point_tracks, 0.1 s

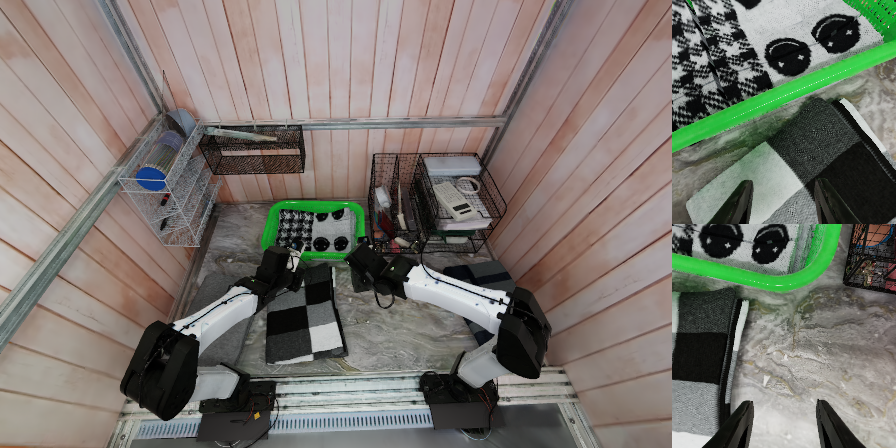R 84 159 832, -13 13 98, 98 -14 15, 43. L -126 150 892, 28 -7 96, 90 35 -24, 41. Camera 887, -1 -64 -77
0: (374.2, 278.8, 0.714)
1: (353.6, 277.9, 0.827)
2: (373.5, 274.3, 0.836)
10: (279.9, 279.4, 0.777)
11: (305.6, 273.5, 0.884)
12: (289.4, 266.2, 0.899)

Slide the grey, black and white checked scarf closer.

0: (380.3, 291.6, 0.688)
1: (362.9, 286.6, 0.807)
2: (384.1, 286.5, 0.807)
10: (277.7, 285.1, 0.768)
11: (309.2, 283.6, 0.862)
12: (295.5, 271.9, 0.886)
